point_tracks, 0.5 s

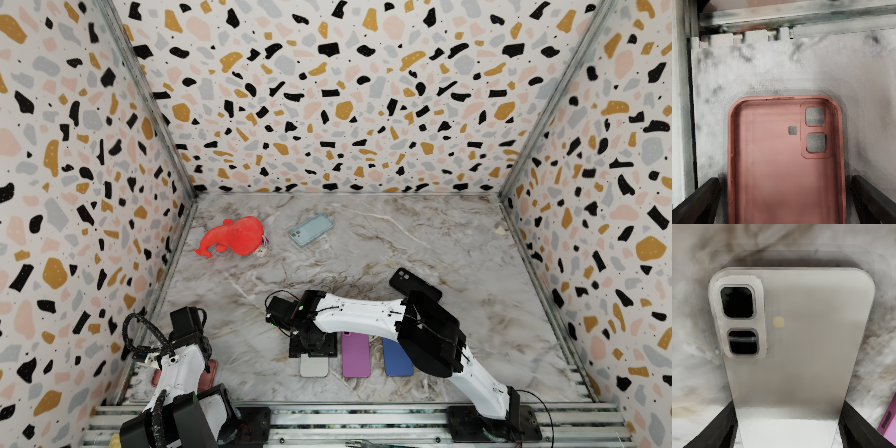R -56 332 867, -1 64 77, 100 0 1, 71. L -388 369 834, -51 52 69, 8 -76 64, 93. Camera 893, 1 -64 -77
0: (312.4, 334.2, 0.775)
1: (296.8, 352.0, 0.867)
2: (332.0, 351.8, 0.868)
10: (190.7, 360.2, 0.752)
11: (188.7, 349.1, 0.870)
12: (171.5, 396.5, 0.798)

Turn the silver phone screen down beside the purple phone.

0: (312.4, 333.6, 0.773)
1: (292.2, 351.5, 0.864)
2: (336.3, 351.2, 0.866)
10: (190.7, 360.2, 0.752)
11: (186.9, 354.0, 0.862)
12: (173.6, 390.7, 0.806)
